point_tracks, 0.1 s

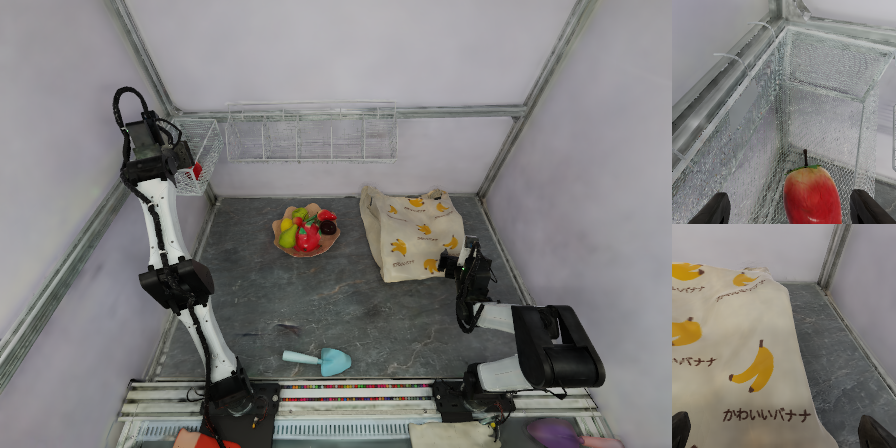R 402 97 906, 26 -51 82, 96 11 -24, 96. L -463 -198 804, -32 -37 87, 93 -28 22, 67. Camera 882, -1 -64 -77
0: (465.8, 279.7, 0.808)
1: (442.5, 251.9, 0.920)
2: (481.5, 257.0, 0.892)
10: (163.9, 161.4, 0.699)
11: (189.0, 150.7, 0.813)
12: (156.3, 157.5, 0.794)

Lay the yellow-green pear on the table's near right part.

0: (465.8, 279.7, 0.808)
1: (442.6, 251.9, 0.920)
2: (481.5, 256.9, 0.891)
10: (163.4, 160.8, 0.693)
11: (188.9, 149.7, 0.807)
12: (155.5, 156.6, 0.787)
